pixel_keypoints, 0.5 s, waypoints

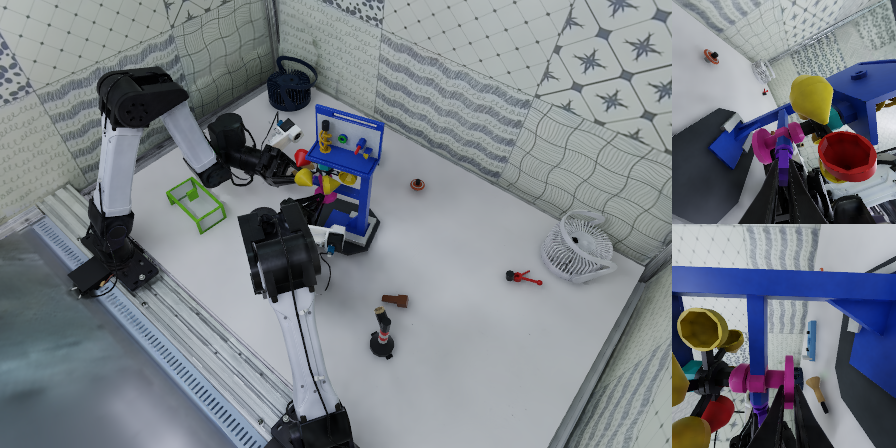R -37 -52 1000, 58 -62 52, 0 64 77, 8. L -72 -104 1001, 92 31 -24, -17 -24 -96, 8. Camera 856, 0 -62 -79

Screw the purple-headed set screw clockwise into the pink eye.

R449516500483460503483469497 L420407499466431503470429496
